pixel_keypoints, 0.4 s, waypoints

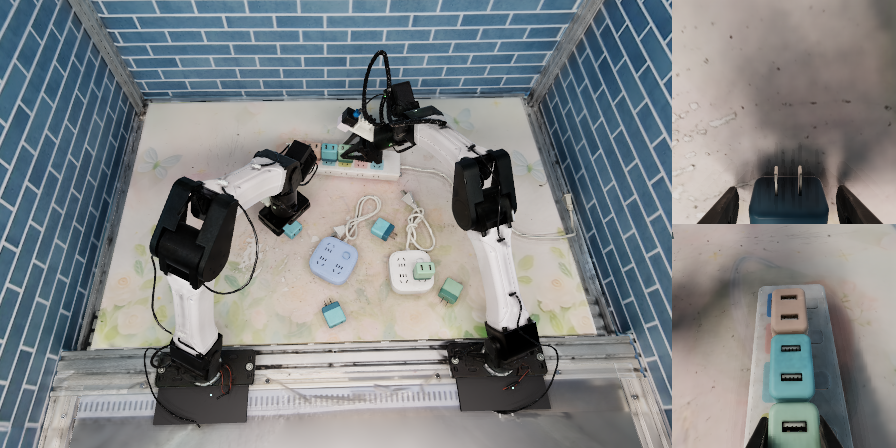R 27 -188 1036, -82 20 54, 9 -88 47, 26. L -123 -4 993, -7 41 91, 65 -67 35, 59. Camera 901, 1 -46 -89

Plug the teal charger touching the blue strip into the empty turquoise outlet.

R552368499510394504510384492 L448464500460483499440512501
